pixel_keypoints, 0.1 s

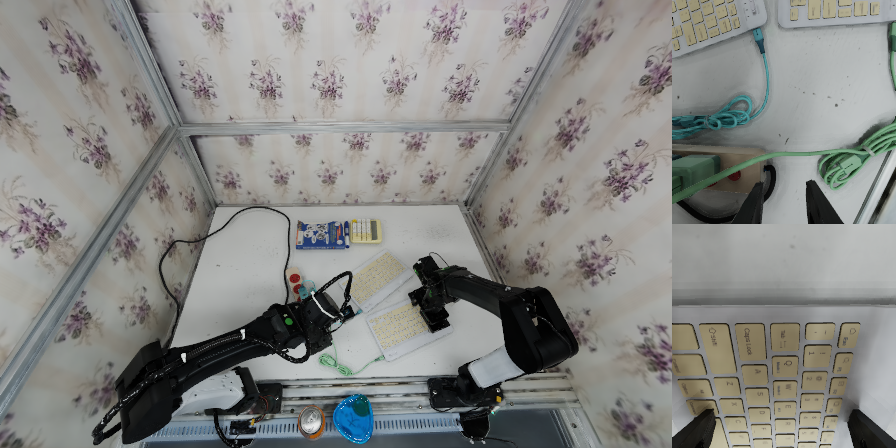R 286 303 897, -2 66 75, 38 70 -61, 90. L -34 307 780, 30 38 88, 40 78 -47, 26. Camera 892, 1 -65 -76

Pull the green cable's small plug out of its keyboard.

R597617505578619505597664505 L496651465515666466508643468
